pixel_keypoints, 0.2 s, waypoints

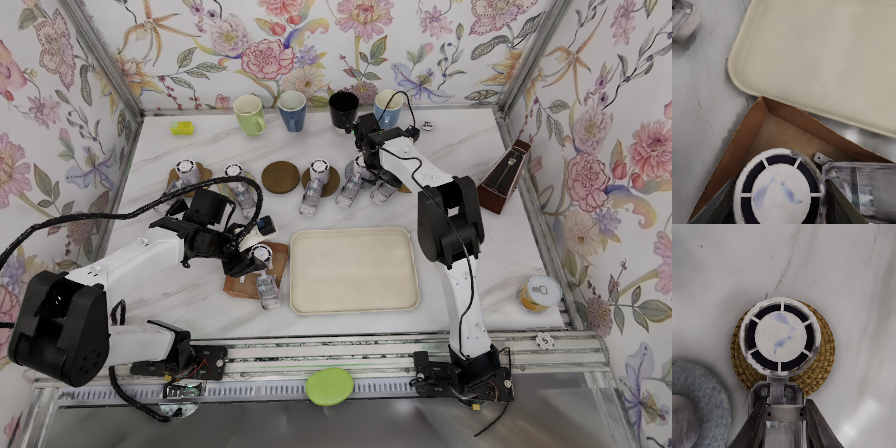R 164 -129 1021, 40 9 91, 76 53 -39, 27. L -181 74 899, 54 25 80, 34 80 -49, 54. Camera 878, 0 -50 -87

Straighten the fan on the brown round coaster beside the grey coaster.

R549408494558419490564425501 L384531506426565510419532504
